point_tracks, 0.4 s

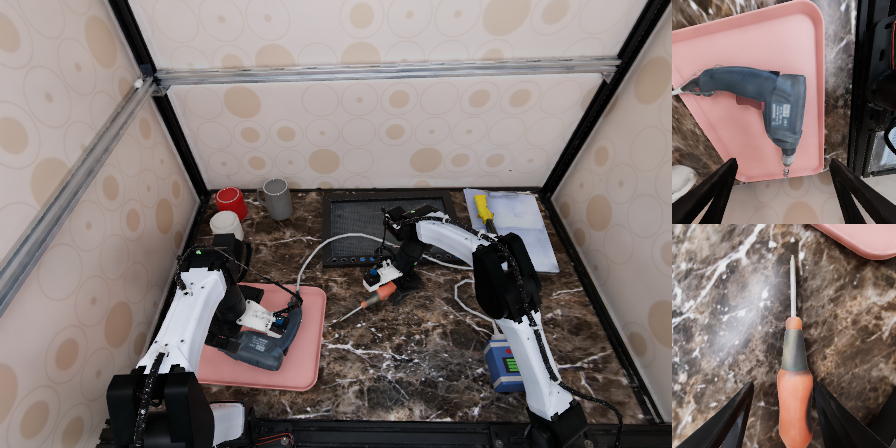R 136 182 962, -33 81 48, -54 -59 61, 64. L -202 227 788, 3 65 76, -27 73 -62, 93. Camera 877, -3 -65 -76
0: (406.8, 258.3, 0.903)
1: (397.5, 304.4, 0.936)
2: (377.7, 282.1, 0.987)
10: (228.3, 301.5, 0.697)
11: (230.7, 353.9, 0.752)
12: (253.2, 305.9, 0.823)

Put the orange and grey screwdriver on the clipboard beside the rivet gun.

0: (404.6, 258.5, 0.906)
1: (393.4, 302.8, 0.945)
2: (375.0, 280.9, 0.990)
10: (228.2, 301.6, 0.697)
11: (230.7, 354.0, 0.752)
12: (253.3, 305.8, 0.823)
